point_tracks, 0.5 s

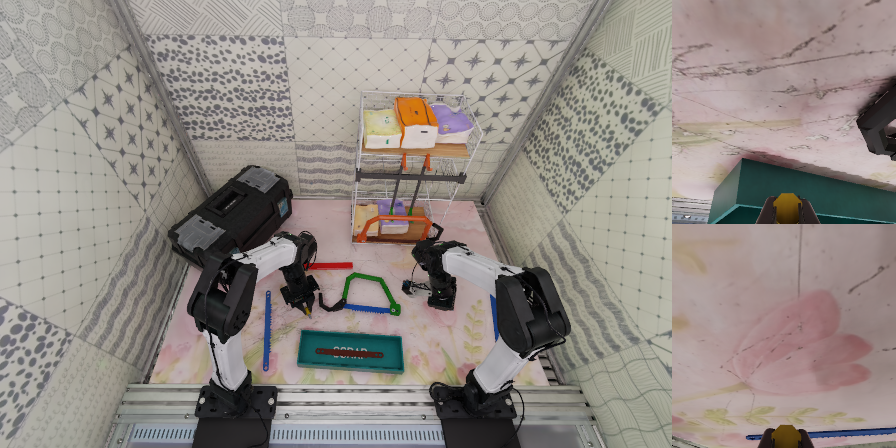R 330 248 879, 33 68 65, 37 -73 57, 13. L -87 256 866, 19 84 50, 89 -37 28, 13. Camera 894, 1 -63 -78
0: (441.0, 284.2, 0.801)
1: (443.8, 310.6, 0.870)
2: (445.5, 300.9, 0.889)
10: (296.3, 279.5, 0.806)
11: (311.8, 306.9, 0.871)
12: (301.7, 311.8, 0.862)

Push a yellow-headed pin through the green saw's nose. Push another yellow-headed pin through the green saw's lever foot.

0: (447.8, 289.1, 0.766)
1: (431.9, 308.4, 0.857)
2: (433.3, 302.5, 0.869)
10: (298.1, 284.2, 0.779)
11: (316.2, 305.3, 0.859)
12: (309.8, 306.9, 0.861)
